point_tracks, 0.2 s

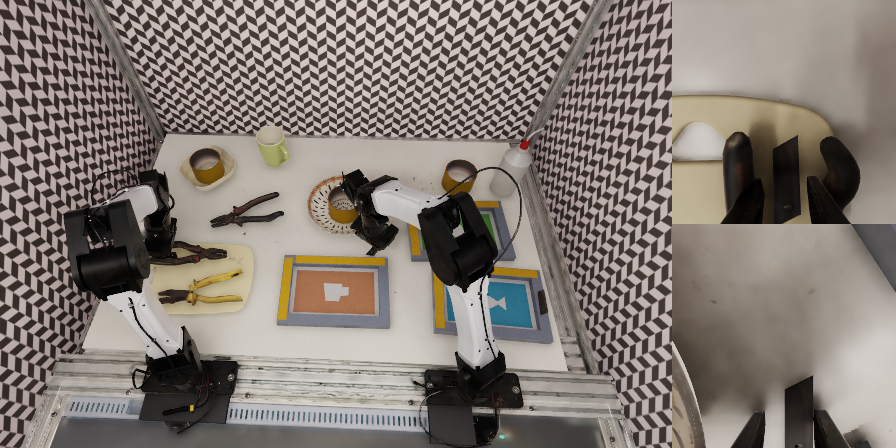R 105 48 1056, 11 44 89, 76 54 -36, 28. L -448 70 1030, -29 53 79, -1 -83 55, 26. Camera 926, -1 -55 -84
0: (374.7, 222.0, 0.949)
1: (368.7, 237.2, 1.065)
2: (383.4, 247.4, 1.048)
10: (158.0, 226.4, 0.934)
11: (162.7, 243.6, 1.042)
12: (158.6, 259.1, 1.017)

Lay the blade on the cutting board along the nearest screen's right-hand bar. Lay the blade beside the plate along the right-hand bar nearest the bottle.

0: (374.5, 225.4, 0.952)
1: (368.8, 240.8, 1.067)
2: (383.5, 250.9, 1.049)
10: (159.6, 227.7, 0.941)
11: (164.7, 243.4, 1.051)
12: (159.8, 260.9, 1.022)
